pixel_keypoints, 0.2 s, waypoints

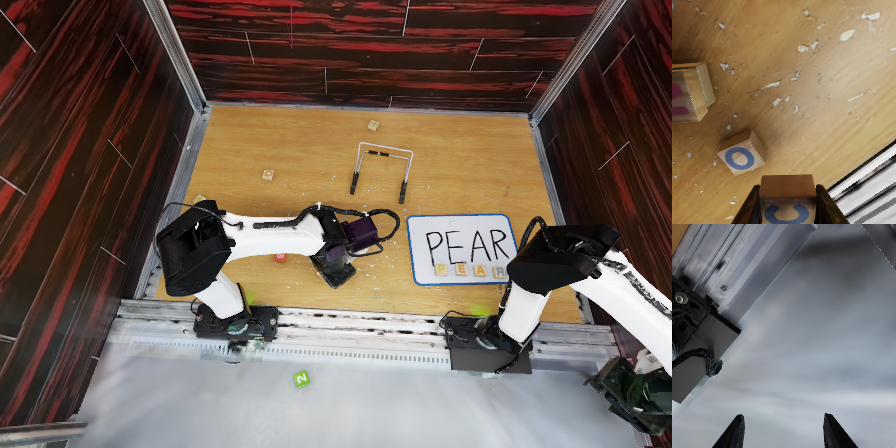R 492 316 639, 1 47 88, 62 69 -37, 49. L -7 128 867, 3 45 89, 62 69 -37, 29. Camera 889, 0 -46 -89

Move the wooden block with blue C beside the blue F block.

R817752500747729502783782498 L470527529476561531472552519
